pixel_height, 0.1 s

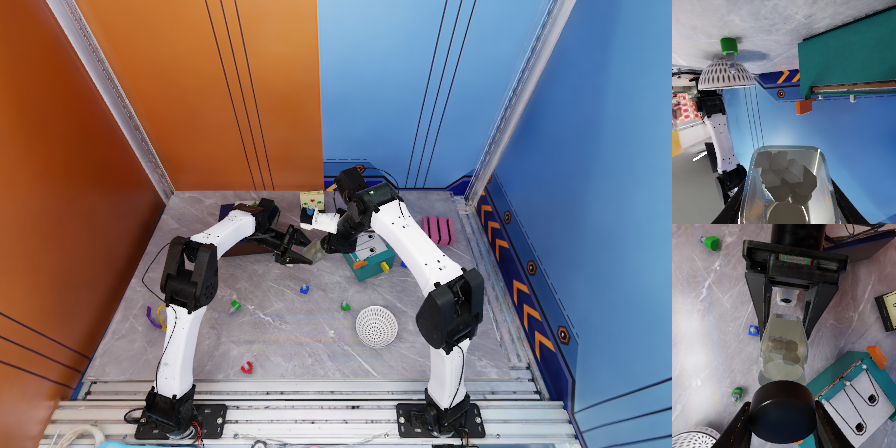R -13 658 501, -44 88 20, 17 -14 98, 41. L -72 744 525, 93 26 -27, 30 -9 95, 45. Camera 879, 0 76 65, 100 0 0

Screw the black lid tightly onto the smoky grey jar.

R328242220501498504489 L311254135500500500489
